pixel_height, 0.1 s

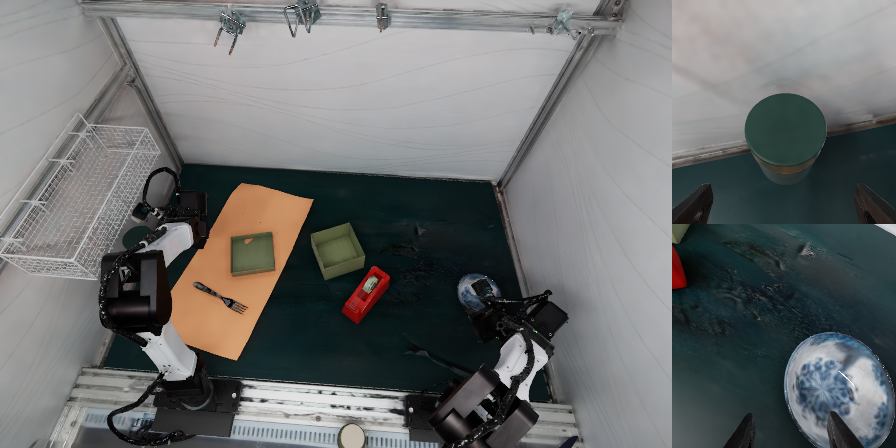R 355 867 345, -23 64 73, 88 -19 44, 46. L -492 835 529, -84 50 22, 26 1 97, 94. Camera 977, 0 82 57, 100 0 0

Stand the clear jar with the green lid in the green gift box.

R475306110500500500501 L151235133504501500501
